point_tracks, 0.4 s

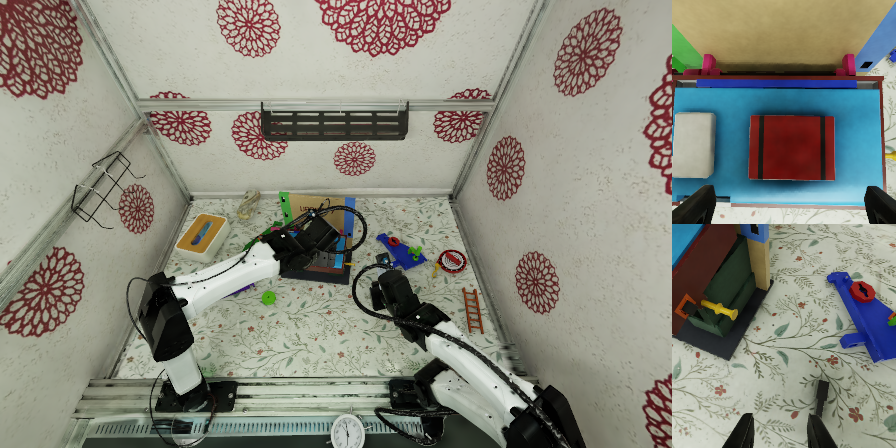R 130 172 825, -16 -19 97, 97 -22 11, 30. L -64 76 824, 8 1 100, 99 10 -8, 88. Camera 879, 0 -64 -77
0: (395.3, 301.4, 0.709)
1: (372.4, 285.0, 0.823)
2: (388.5, 280.8, 0.828)
10: (306.7, 254.2, 0.704)
11: (332.6, 252.0, 0.819)
12: (296.0, 248.1, 0.828)

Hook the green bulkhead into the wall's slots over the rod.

0: (395.3, 301.4, 0.709)
1: (372.4, 285.0, 0.823)
2: (388.7, 280.8, 0.828)
10: (306.3, 254.0, 0.703)
11: (332.6, 251.6, 0.818)
12: (295.8, 247.9, 0.827)
